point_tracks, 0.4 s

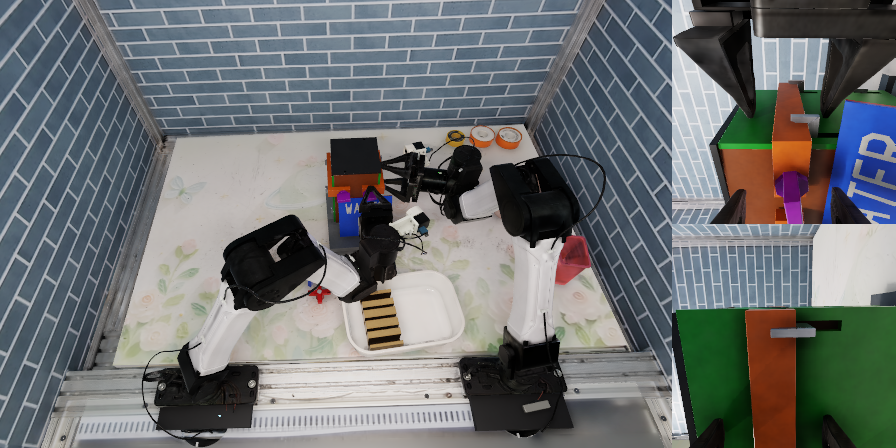R 114 -118 916, -98 -14 12, 2 58 82, 60. L 81 -58 874, -6 -82 57, 3 57 82, 55. Camera 836, -2 -57 -82
0: (434.7, 181.2, 0.901)
1: (385.3, 162.9, 0.884)
2: (382.5, 185.6, 0.949)
10: (377.9, 243.3, 0.805)
11: (370.7, 208.7, 0.904)
12: (372.1, 188.1, 0.843)

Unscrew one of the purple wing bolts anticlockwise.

0: (434.5, 181.3, 0.901)
1: (385.1, 162.5, 0.885)
2: (382.4, 185.4, 0.950)
10: (377.9, 243.3, 0.807)
11: (371.0, 208.8, 0.906)
12: (372.5, 188.5, 0.846)
